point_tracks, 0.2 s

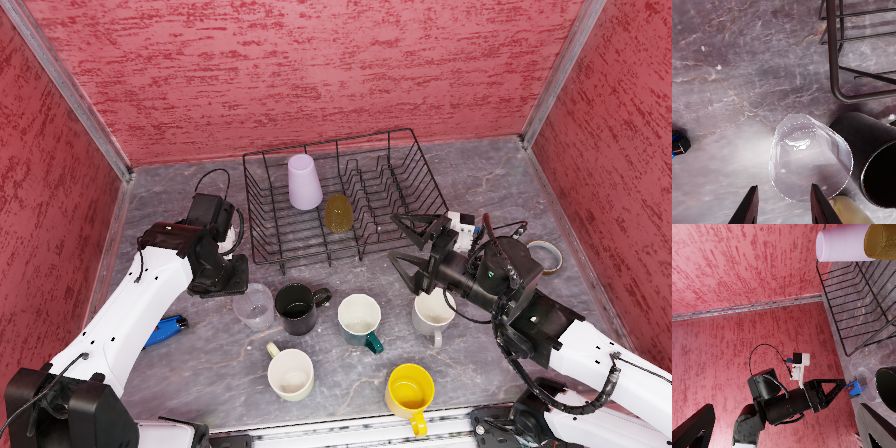R 102 25 671, -76 -45 46, 3 69 73, 94. L -201 120 780, 7 38 92, 99 -10 -3, 36. Camera 854, -2 -56 -83
0: (462.8, 275.6, 0.616)
1: (400.1, 214.8, 0.629)
2: (394.7, 260.2, 0.712)
10: (210.2, 269.0, 0.669)
11: (246.4, 284.6, 0.779)
12: (218.1, 287.4, 0.781)

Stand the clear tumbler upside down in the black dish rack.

0: (462.9, 275.4, 0.616)
1: (400.1, 214.7, 0.629)
2: (394.7, 260.1, 0.712)
10: (211.5, 271.4, 0.673)
11: (245.2, 288.3, 0.783)
12: (216.5, 290.3, 0.783)
